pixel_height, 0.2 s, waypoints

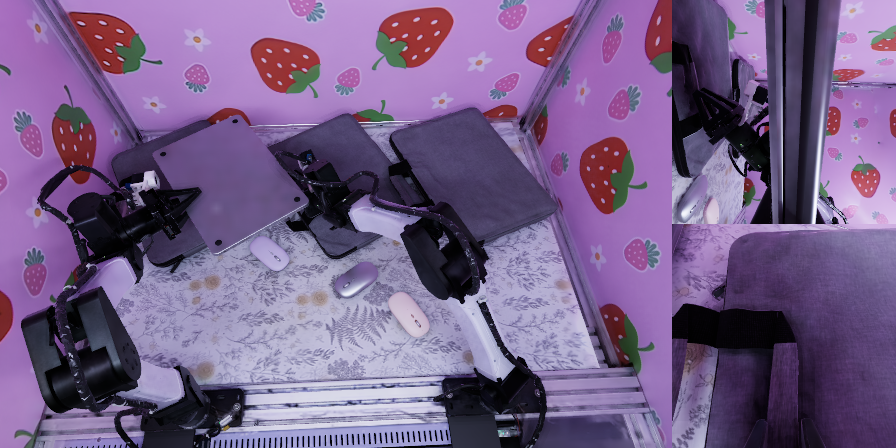R -76 856 582, -37 65 66, 87 1 49, 20. L -295 676 452, 79 4 61, 2 -100 4, 14. Camera 910, -1 87 49, 100 2 0

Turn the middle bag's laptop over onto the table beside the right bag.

R314196043496500498518 L195195234500500500486
